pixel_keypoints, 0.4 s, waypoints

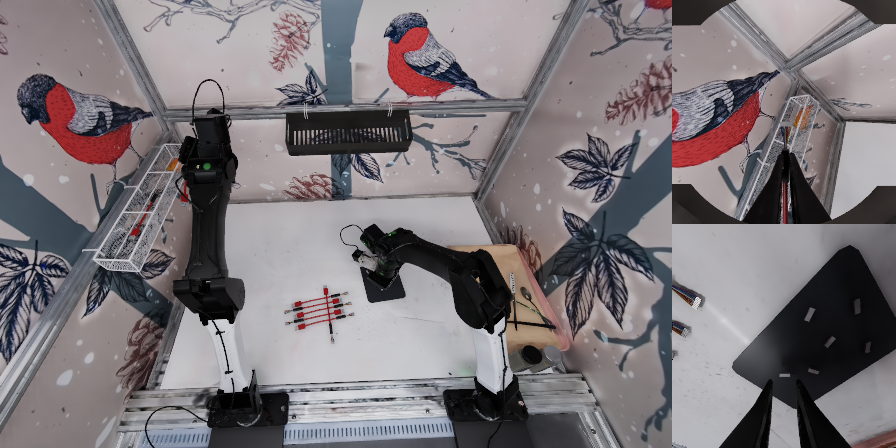R 149 194 940, -1 60 80, 60 -64 48, 25. L -380 -188 744, -73 -29 62, 60 17 78, 8. Camera 891, -1 -64 -77

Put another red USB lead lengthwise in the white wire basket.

R551564509541600503550582509 L357395534335381503327377509
